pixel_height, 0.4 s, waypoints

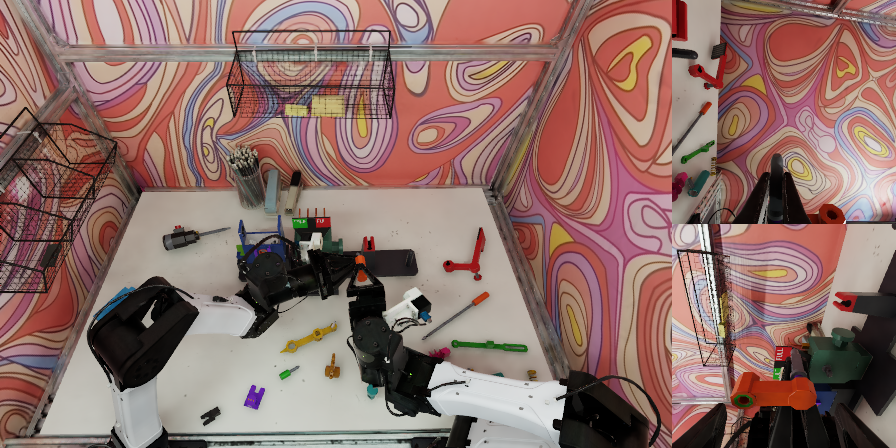R 49 657 398, -10 10 99, 10 99 -9, 76. L 35 678 460, 94 -7 35, -9 -99 7, 9. Camera 880, 0 77 64, 100 0 0

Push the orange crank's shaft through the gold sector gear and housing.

R362276226502499501501 L353262202500500500491
